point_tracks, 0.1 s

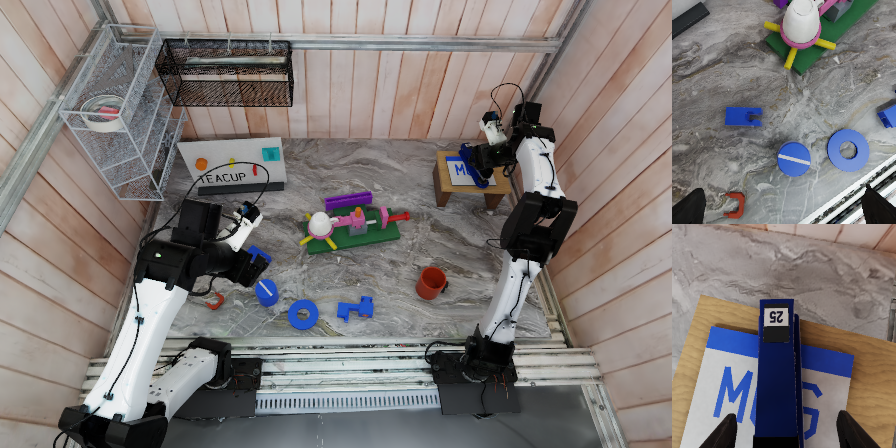R 422 -186 1073, -15 1 99, 97 -17 15, 64. L -193 66 803, 30 4 95, 83 47 -28, 94. Camera 950, 2 -54 -84
0: (507.2, 151.0, 0.954)
1: (468.7, 161.7, 1.066)
2: (495.0, 157.5, 1.079)
10: (212.5, 257.0, 0.688)
11: (267.3, 268.0, 0.786)
12: (227.0, 241.8, 0.819)

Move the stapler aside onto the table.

0: (503.7, 150.3, 0.963)
1: (465.8, 160.3, 1.075)
2: (491.9, 155.8, 1.088)
10: (212.6, 257.1, 0.688)
11: (267.3, 268.0, 0.787)
12: (227.0, 241.9, 0.819)
